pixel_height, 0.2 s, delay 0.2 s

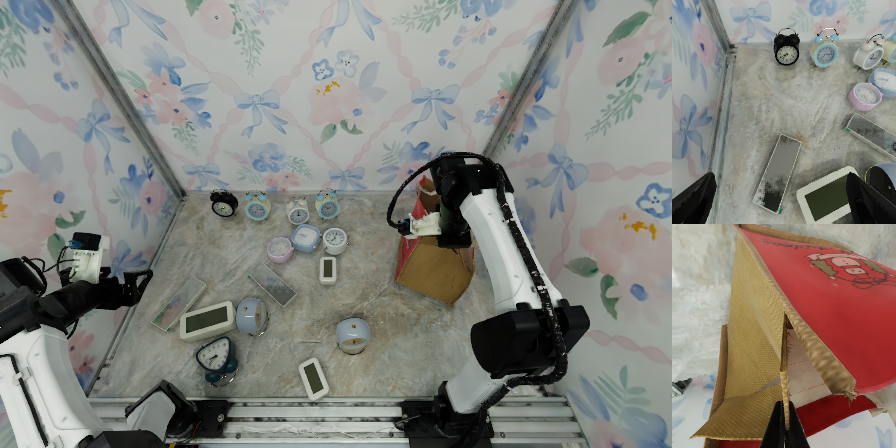R 276 541 388, 26 94 20, 10 -23 97, 3. L -457 535 290, 6 60 80, 100 0 -7, 92. Camera 796, 0 78 63, 100 0 0

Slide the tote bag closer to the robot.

R449239255500501499497 L126274261500500500501
